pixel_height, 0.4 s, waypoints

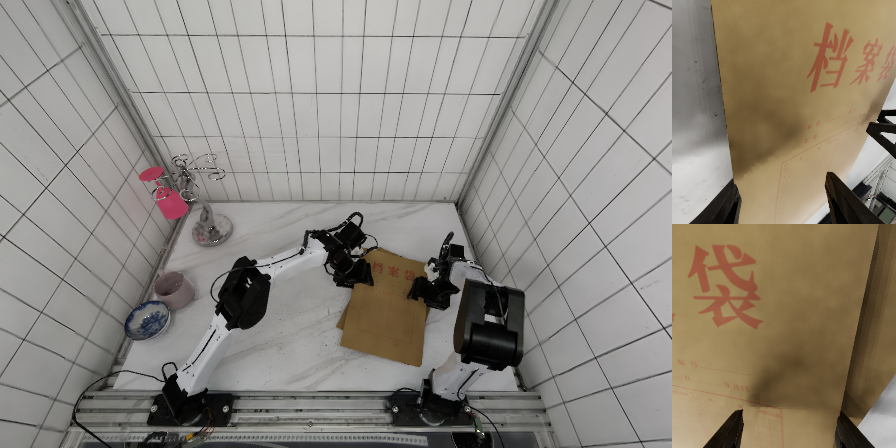R 263 866 419, -29 94 16, 92 32 -21, 60. L 84 843 461, 50 86 -7, 85 -51 -15, 61. Camera 899, 0 77 64, 100 0 0

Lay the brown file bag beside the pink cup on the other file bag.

R429299048503498502501 L355285056497504500499
